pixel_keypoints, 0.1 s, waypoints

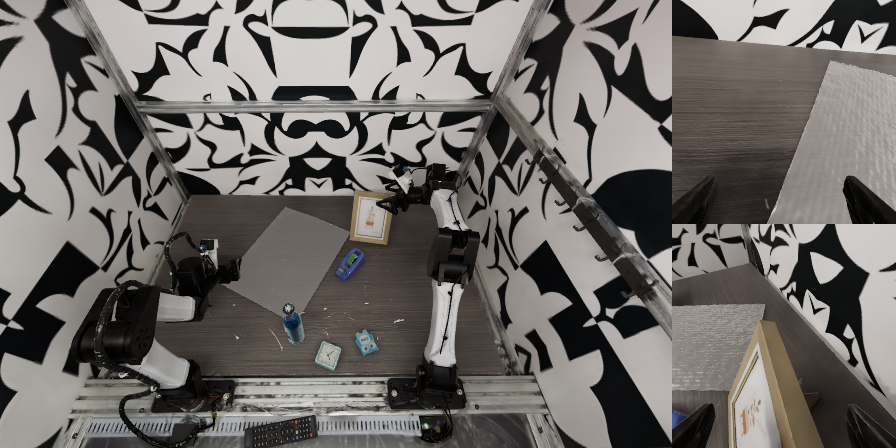R 170 -100 1001, -84 -5 53, 44 -65 63, 90. L -369 118 947, 10 -42 90, 99 1 -10, 90. Camera 887, 1 -63 -77

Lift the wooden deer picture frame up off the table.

R578468491540482504550458495
